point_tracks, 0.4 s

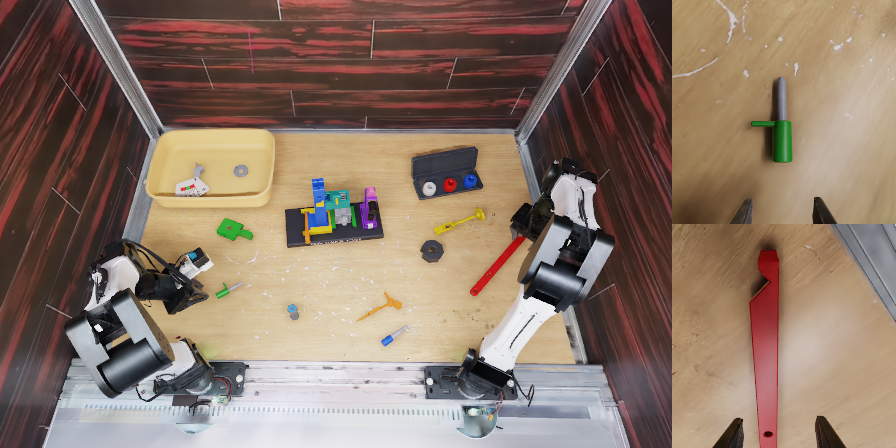R 468 43 1007, 0 54 84, 72 59 -38, 40. L -324 162 965, 52 22 83, 56 64 -53, 34. Camera 981, -1 -49 -87
0: (543.9, 214.6, 0.906)
1: (512.6, 234.2, 1.019)
2: (534.1, 248.7, 0.996)
10: (156.2, 286.9, 0.866)
11: (204.9, 299.9, 0.951)
12: (196.4, 283.6, 0.979)

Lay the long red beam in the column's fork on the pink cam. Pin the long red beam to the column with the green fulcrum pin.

0: (539.0, 218.3, 0.927)
1: (508.8, 235.7, 1.041)
2: (529.4, 250.3, 1.019)
10: (167.9, 288.9, 0.889)
11: (214.4, 301.9, 0.973)
12: (205.9, 285.6, 1.002)
